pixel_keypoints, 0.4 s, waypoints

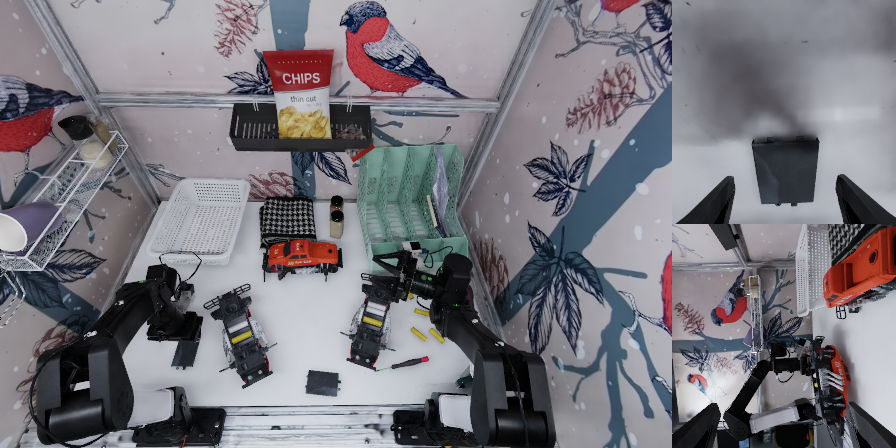R 102 116 797, -93 -25 25, 2 67 74, 86. L -407 301 855, -3 64 77, 100 4 0, 69. Camera 903, 3 -64 -77

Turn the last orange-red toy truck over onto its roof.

R593586482546546464540585476 L323594392368633390339612434
